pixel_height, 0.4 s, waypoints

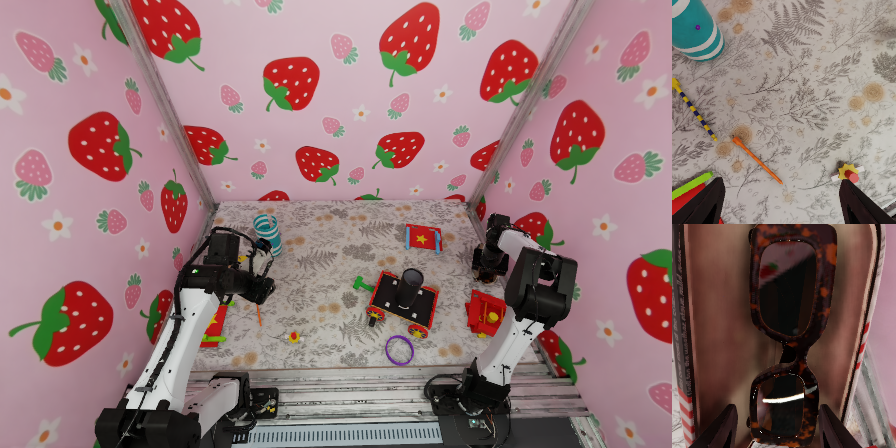R 540 817 520, 30 95 13, 89 -22 -40, 55. L -198 672 382, 25 85 46, 88 0 -47, 76. Camera 863, 1 74 67, 100 -1 0

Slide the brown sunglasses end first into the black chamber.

R485271041499500501501 L261283191500500500501
